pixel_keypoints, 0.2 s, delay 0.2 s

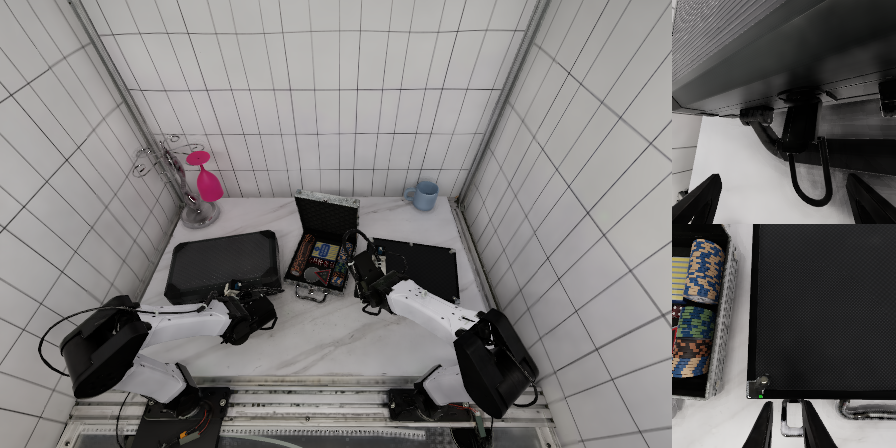R 110 181 876, 9 12 99, 98 15 -11, 22. L -340 270 861, -58 6 82, 80 27 54, 91. Camera 881, -1 -66 -76

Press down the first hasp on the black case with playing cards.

R539607510534598508545601508 L391653499399640501358633493
